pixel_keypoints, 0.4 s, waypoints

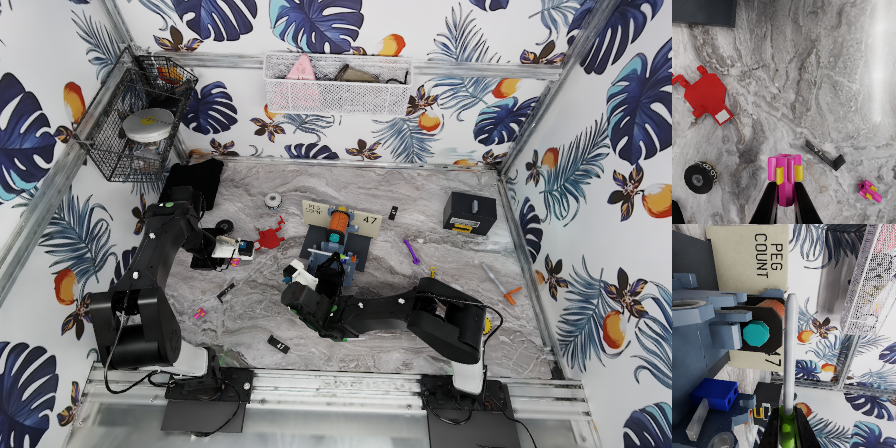R 0 88 898, 21 -71 67, 5 -68 -73, 10. L -279 92 893, 27 42 86, -8 90 -42, 11. Camera 936, 2 -56 -83

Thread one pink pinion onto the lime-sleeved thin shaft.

R489610500500554496500548504 L390506524419544511421533507
